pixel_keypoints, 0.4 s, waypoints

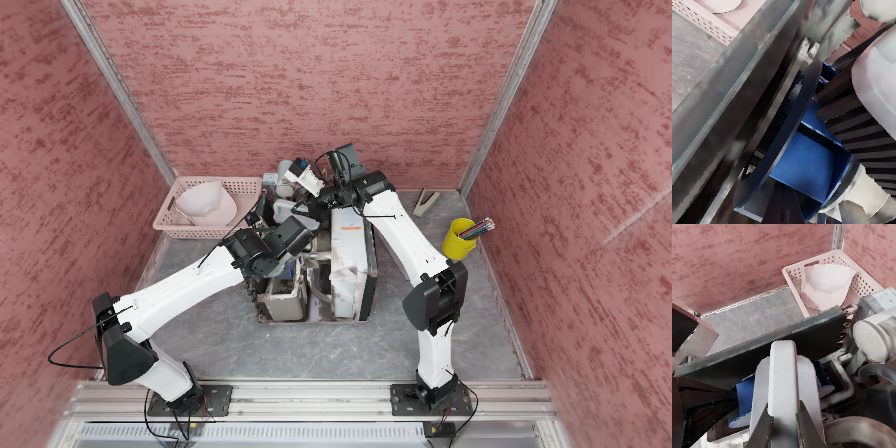R -100 -40 759, -82 21 53, 30 -64 71, 15. L -147 69 778, -10 -4 99, 84 -54 6, 0. Camera 885, 0 -62 -79

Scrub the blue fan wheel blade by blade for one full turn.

R492458510453481517457474503 L440551510447539508442545508
